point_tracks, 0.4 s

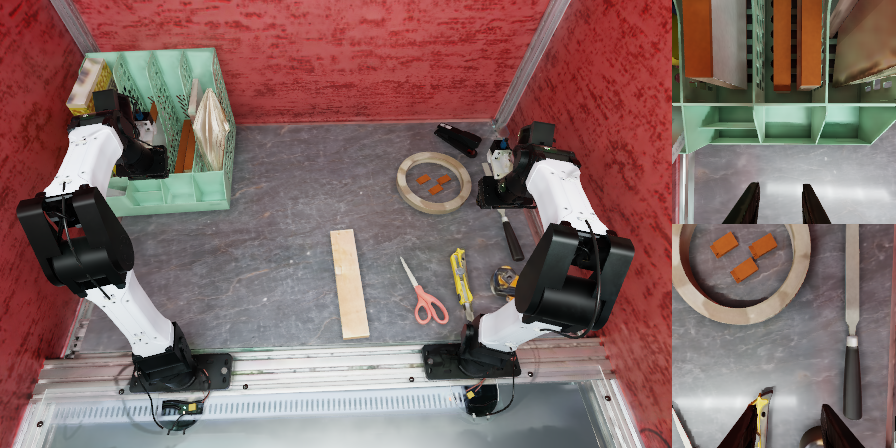R 356 -54 862, -2 19 98, 100 -2 2, 40. L -419 -119 877, -4 18 98, 100 -8 6, 27. Camera 848, 1 -53 -85
0: (515.3, 185.8, 0.744)
1: (477.1, 201.0, 0.861)
2: (502.6, 200.6, 0.862)
10: (133.2, 155.2, 0.759)
11: (168.5, 172.8, 0.878)
12: (148.2, 174.2, 0.876)

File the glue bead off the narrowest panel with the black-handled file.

0: (515.3, 185.9, 0.744)
1: (477.0, 201.0, 0.861)
2: (502.6, 200.5, 0.862)
10: (133.0, 159.1, 0.762)
11: (168.4, 176.6, 0.881)
12: (148.2, 178.0, 0.878)
